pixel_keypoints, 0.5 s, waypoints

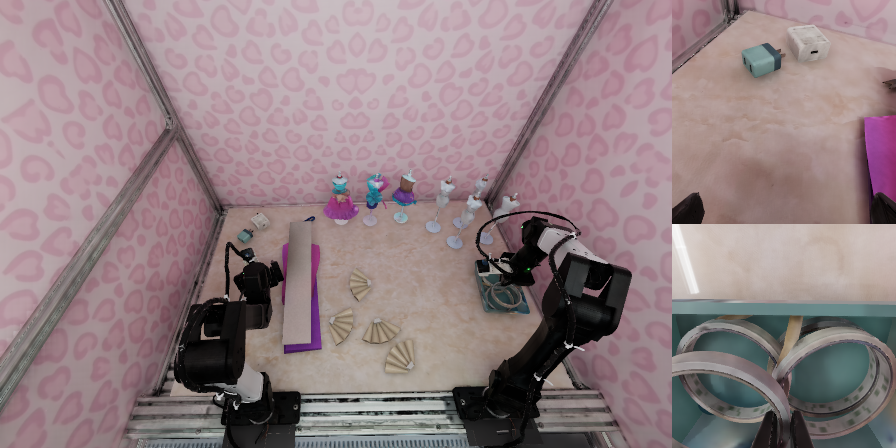R 537 184 894, -3 64 76, 11 -76 64, 6. L -257 149 933, -27 -34 90, 93 -34 15, 93. Camera 878, -2 -64 -77

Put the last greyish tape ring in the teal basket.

R687556500667589503665582496 L424596500440557500407576500
